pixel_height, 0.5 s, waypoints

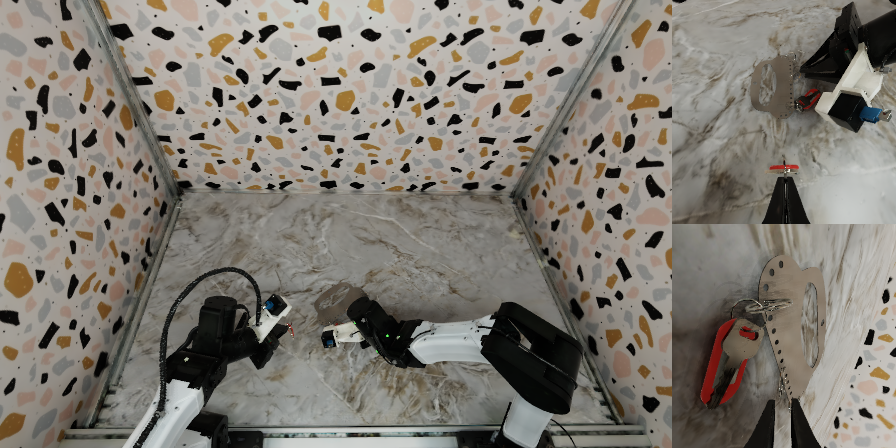R 72 845 412, -29 67 69, -27 -74 61, 12. L -99 763 328, 63 58 51, 64 -2 -77, 2. Camera 875, 2 77 64, 100 -2 0

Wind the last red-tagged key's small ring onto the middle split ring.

R355312022500500501499 L283330112500500500498
